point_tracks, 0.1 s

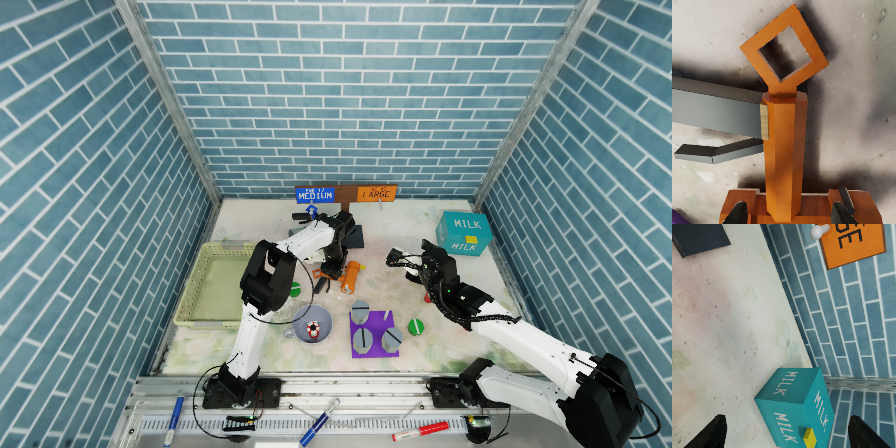R 244 83 811, 0 -43 90, 35 -85 -40, 72. L 3 163 948, 11 66 75, 27 -74 61, 47. Camera 883, 1 -64 -77
0: (432.1, 277.0, 0.703)
1: (411.9, 264.6, 0.830)
2: (426.7, 239.4, 0.793)
10: (332.7, 251.2, 0.859)
11: (339.5, 263.4, 0.969)
12: (334.3, 280.0, 0.927)

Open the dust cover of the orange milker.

0: (432.1, 277.0, 0.703)
1: (411.8, 264.8, 0.830)
2: (426.7, 239.4, 0.793)
10: (333.0, 254.2, 0.871)
11: (339.8, 265.7, 0.981)
12: (334.4, 282.4, 0.940)
